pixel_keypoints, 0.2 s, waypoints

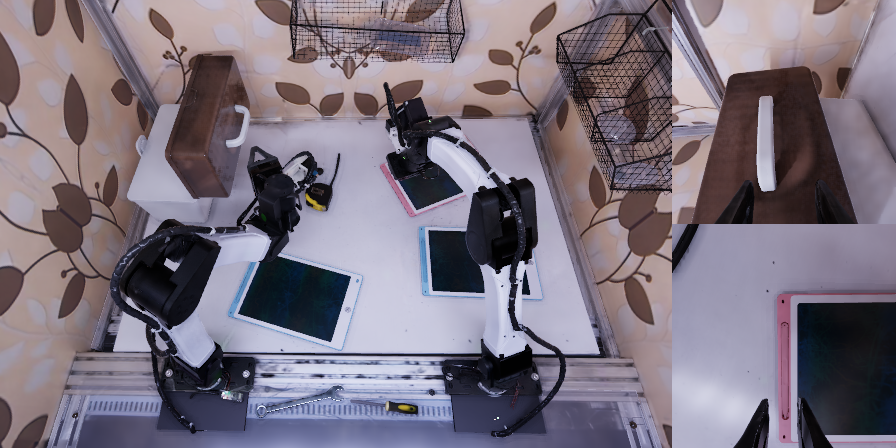R 166 -135 1020, -12 17 98, 93 -33 17, 18. L -179 -150 902, -42 -76 50, -1 55 83, 40. Camera 917, -2 -49 -87

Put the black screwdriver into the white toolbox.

R579398500559424501570419500 L444449500434417518427384518
